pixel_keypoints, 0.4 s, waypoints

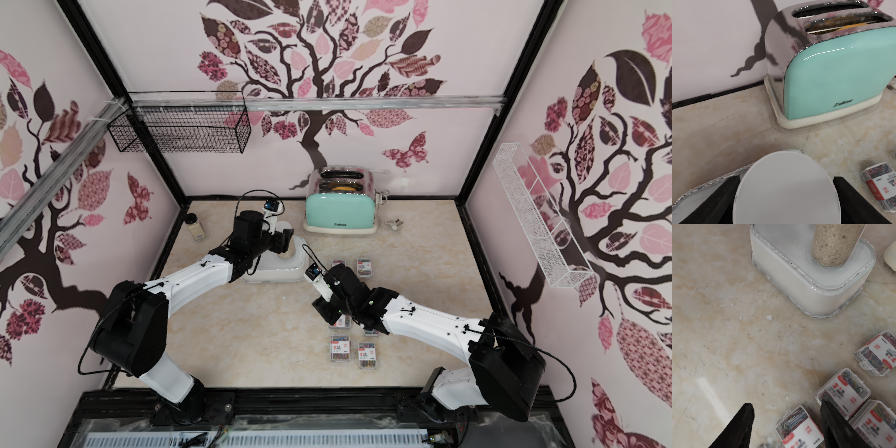R -40 204 821, -53 12 84, 63 -60 49, 50. L -169 16 916, 33 -30 90, 93 29 -24, 64. Camera 899, -1 -64 -77

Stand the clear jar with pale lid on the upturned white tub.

R510617500476626497495596503 L424531502461519498430503506
